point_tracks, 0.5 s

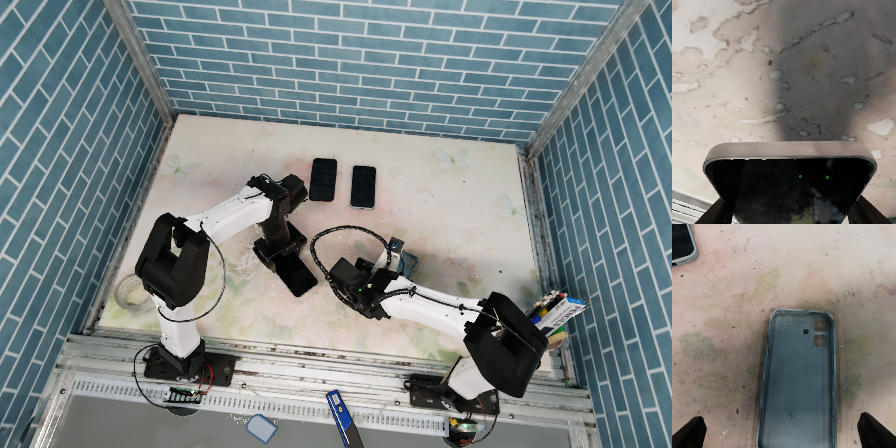R 121 120 976, 31 -20 93, 89 39 -21, 93. L -128 92 1003, 9 65 76, 77 -52 36, 71. Camera 988, 2 -48 -88
0: (375.1, 290.9, 0.864)
1: (364.7, 263.8, 0.988)
2: (407.6, 283.2, 0.964)
10: (275.3, 230.2, 0.912)
11: (299.6, 250.8, 1.019)
12: (269.7, 271.0, 0.986)

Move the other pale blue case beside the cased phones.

0: (373.7, 306.5, 0.861)
1: (366.7, 276.7, 0.985)
2: (408.4, 300.1, 0.957)
10: (273.4, 228.1, 0.904)
11: (297.9, 249.1, 1.009)
12: (271.3, 267.6, 0.983)
